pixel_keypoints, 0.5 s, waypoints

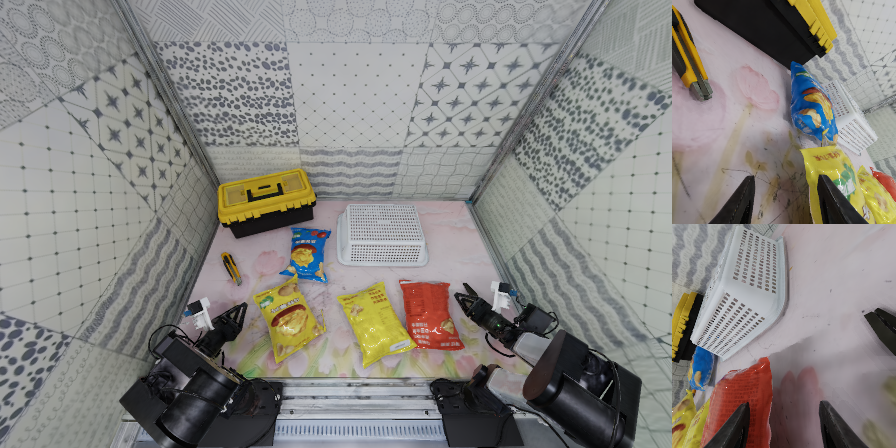R 400 239 760, -43 -38 82, 65 50 57, 50. L -292 257 725, 37 -56 74, 68 -38 -63, 48. Camera 799, 0 -63 -78

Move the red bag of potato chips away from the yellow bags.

R660641523621594519625616521 L375681500410623496399628504
